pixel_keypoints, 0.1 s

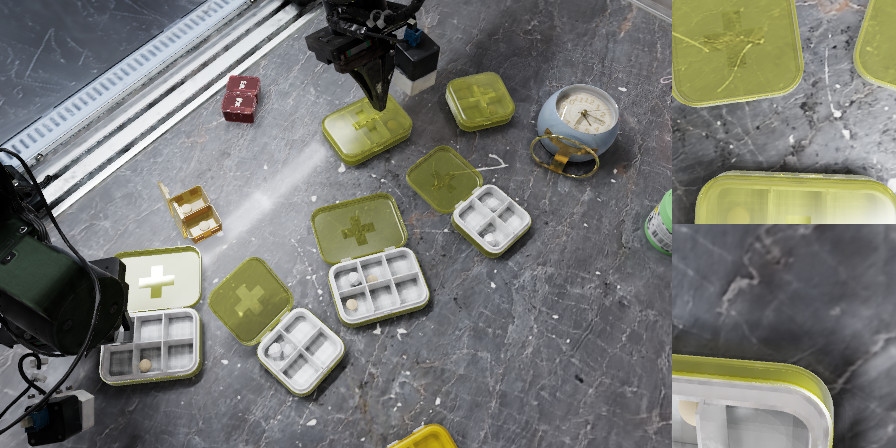R -222 107 561, 15 49 86, -98 17 8, 27. L 47 -141 639, 27 75 60, -83 50 -25, 0. Camera 569, 0 -46 -89

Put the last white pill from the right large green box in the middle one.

R203593511293656512252666510 L545172456554340471573322476
